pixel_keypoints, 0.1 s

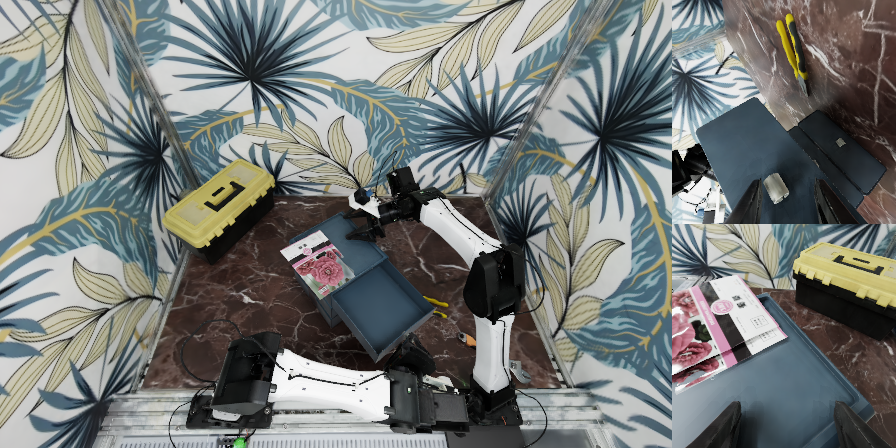R 36 6 841, -91 31 29, -8 -80 60, 69. L 163 272 690, 22 -33 92, -50 77 40, 35. Camera 894, 1 -63 -78

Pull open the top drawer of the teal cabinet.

R553487515515529516511489524 L572742499564689501581664496
